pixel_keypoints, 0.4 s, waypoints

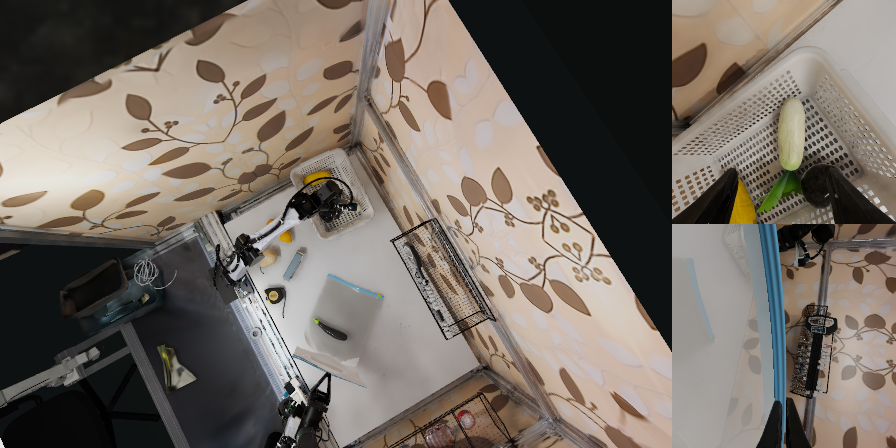R -28 496 1007, 38 -86 33, 9 -33 -94, 3. L 19 -83 1240, 53 -4 85, -13 98 13, 69. Camera 1404, 0 -11 -99

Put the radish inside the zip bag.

R476786500491727496492728505 L491463523504485522507449525
